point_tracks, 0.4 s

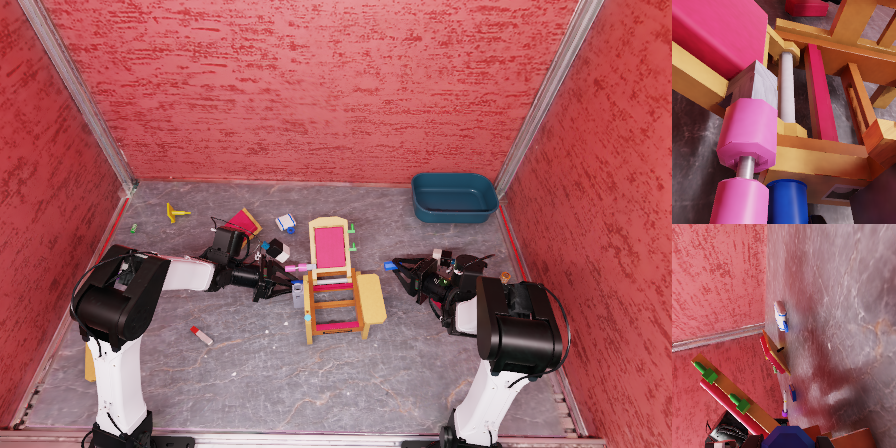R 151 104 944, -71 -36 60, 9 81 58, 21. L -104 146 933, 92 24 30, 11 60 -79, 18. Camera 872, 2 -63 -78
0: (440.7, 288.8, 0.871)
1: (397.8, 260.1, 0.932)
2: (397.7, 272.4, 0.955)
10: (243.6, 274.6, 0.897)
11: (293.1, 290.0, 0.918)
12: (292.8, 278.7, 0.948)

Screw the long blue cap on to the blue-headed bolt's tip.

0: (440.5, 302.4, 0.880)
1: (399.3, 272.2, 0.941)
2: (398.3, 281.1, 0.959)
10: (243.6, 274.6, 0.897)
11: (293.1, 289.3, 0.920)
12: (292.8, 279.3, 0.946)
